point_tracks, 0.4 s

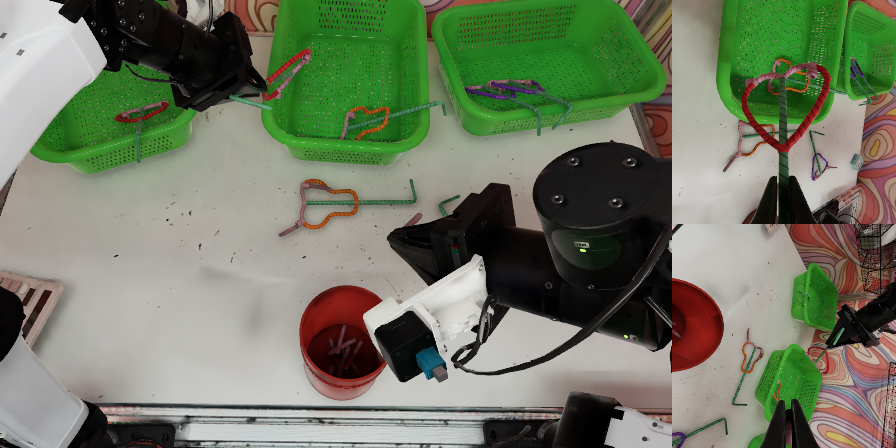R 60 15 416, -69 -16 71, -31 -81 -49, 4. L -100 -170 585, 49 5 87, 83 -34 -45, 7. Camera 690, 3 -45 -89
0: (541.3, 273.0, 0.331)
1: (408.3, 251.6, 0.422)
2: (401.7, 229.4, 0.410)
10: (178.9, 49.0, 0.480)
11: (262.9, 80.5, 0.579)
12: (246.6, 90.6, 0.591)

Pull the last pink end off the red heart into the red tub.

0: (521.1, 280.6, 0.328)
1: (396.5, 276.2, 0.423)
2: (387.0, 256.5, 0.414)
10: (140.2, 46.4, 0.483)
11: (216.4, 73.5, 0.592)
12: (200.8, 80.7, 0.600)
